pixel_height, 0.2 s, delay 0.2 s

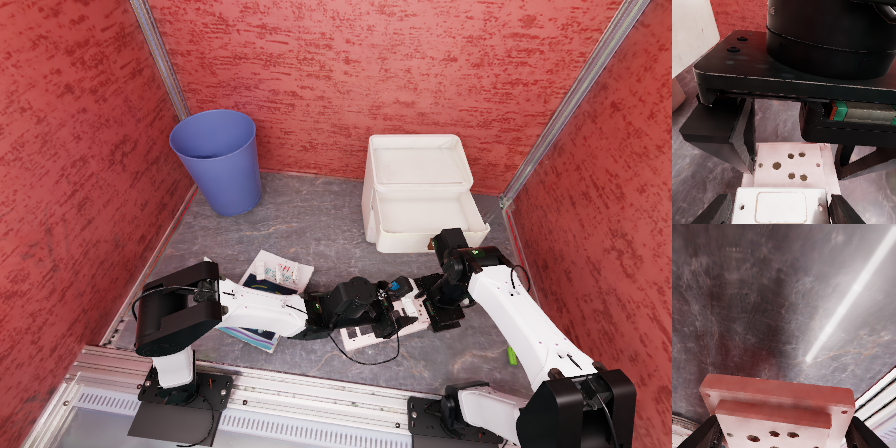R 227 689 291, -16 99 5, 26 9 -96, 69. L 179 665 291, 90 36 25, 27 -1 -96, 56. Camera 821, 2 78 62, 100 -2 0

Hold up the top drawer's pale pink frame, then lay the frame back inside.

R425311132500500500485 L406310145498501500459
